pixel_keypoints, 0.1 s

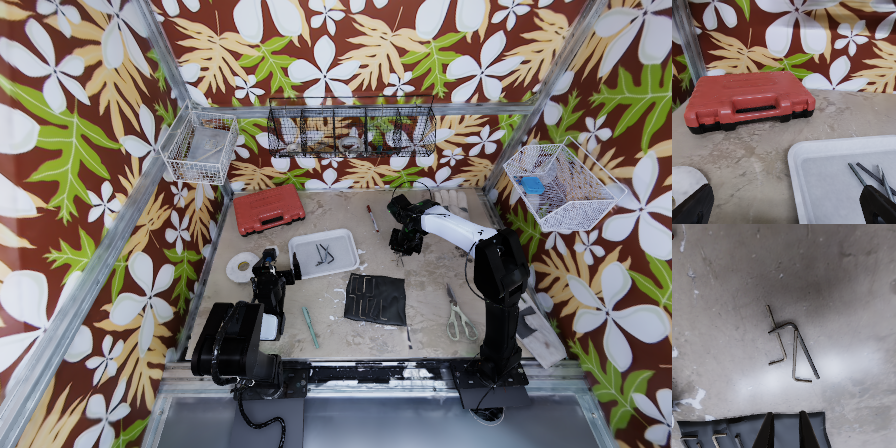R 223 99 950, -3 54 84, 95 28 -15, 13. L -183 109 888, -6 -67 74, 100 -8 0, 94. Camera 892, -2 -61 -79

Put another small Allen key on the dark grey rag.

R571521521560546516566549517 L440596500461548500427552500
